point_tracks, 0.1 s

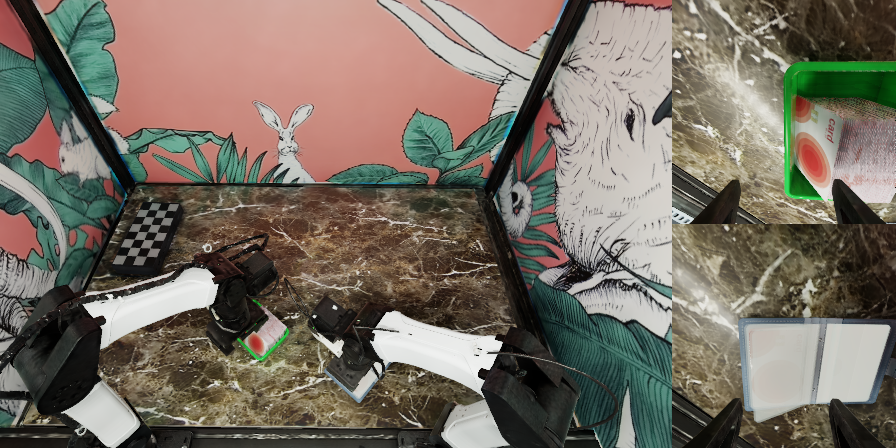R 37 302 808, -4 53 84, 64 -64 43, 62. L -205 251 828, -3 67 74, 66 -54 52, 65. Camera 881, 1 -63 -77
0: (358.6, 351.6, 0.706)
1: (341.4, 381.3, 0.790)
2: (365.0, 350.7, 0.825)
10: (233.3, 311.2, 0.740)
11: (257.3, 325.8, 0.850)
12: (226.7, 352.8, 0.806)

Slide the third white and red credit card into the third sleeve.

0: (358.6, 351.5, 0.706)
1: (341.3, 381.4, 0.790)
2: (365.2, 350.5, 0.825)
10: (234.6, 308.9, 0.739)
11: (260.3, 320.8, 0.852)
12: (229.8, 348.8, 0.810)
